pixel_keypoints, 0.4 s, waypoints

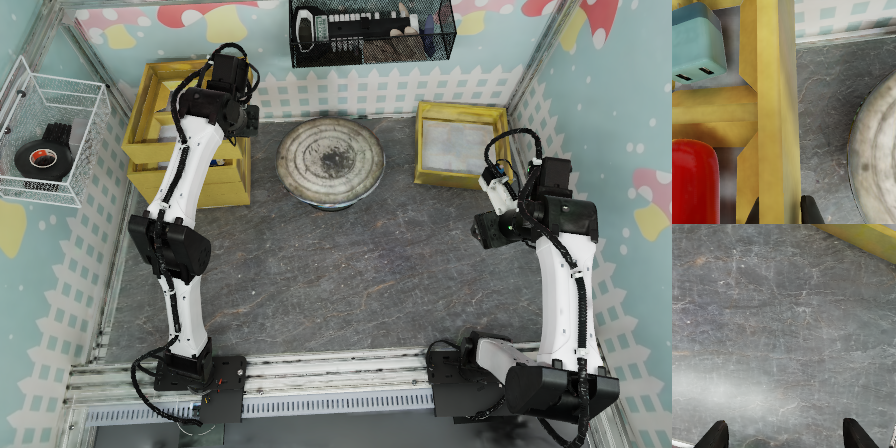R 314 6 827, -12 6 99, 95 -27 13, 57. L -221 -229 927, -8 -13 99, 99 7 9, 14. Camera 979, 0 -45 -89

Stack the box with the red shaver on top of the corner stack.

R686499500636512501668498499 L392347523401358519389357517
